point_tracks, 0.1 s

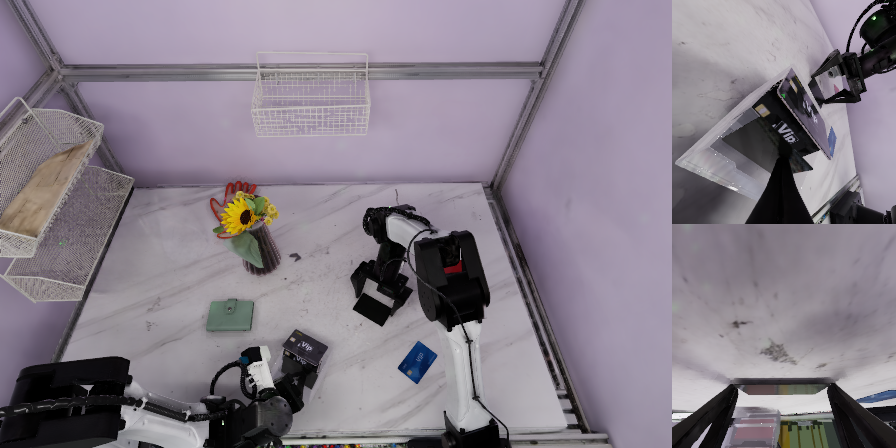R 99 191 960, -18 83 52, 85 40 -35, 88. L -75 322 817, 46 -22 86, 67 -54 -50, 0. Camera 882, 0 -63 -78
0: (388.5, 263.9, 0.897)
1: (357.2, 291.7, 0.979)
2: (395.9, 312.4, 0.941)
10: (264.8, 414.6, 0.714)
11: (303.2, 376.1, 0.812)
12: (297.2, 379.4, 0.822)

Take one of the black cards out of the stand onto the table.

0: (388.6, 263.9, 0.897)
1: (355.9, 291.0, 0.980)
2: (397.4, 313.2, 0.940)
10: (261.4, 414.5, 0.705)
11: (300.3, 376.3, 0.804)
12: (294.1, 379.6, 0.814)
